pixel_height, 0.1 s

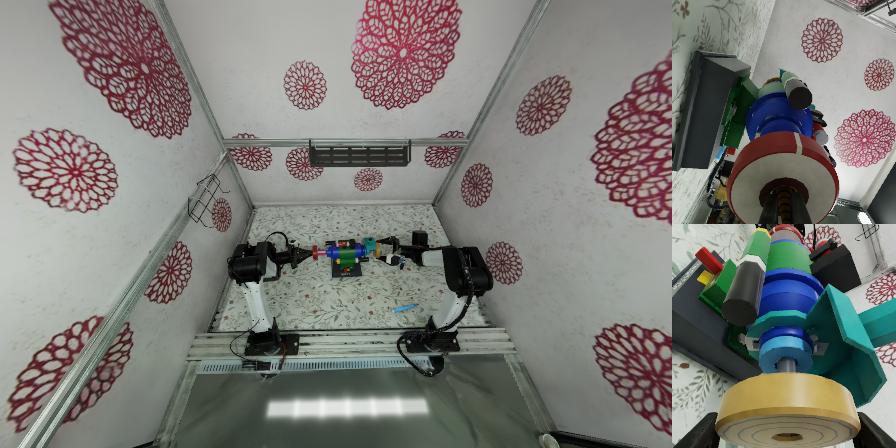R 200 772 498, -96 19 22, -4 -82 56, 75. L -123 773 479, 98 -1 19, -7 -94 34, 7. Camera 878, 0 76 65, 100 0 0

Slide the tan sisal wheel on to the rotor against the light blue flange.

R375249107498501499459 L309253105500500500493
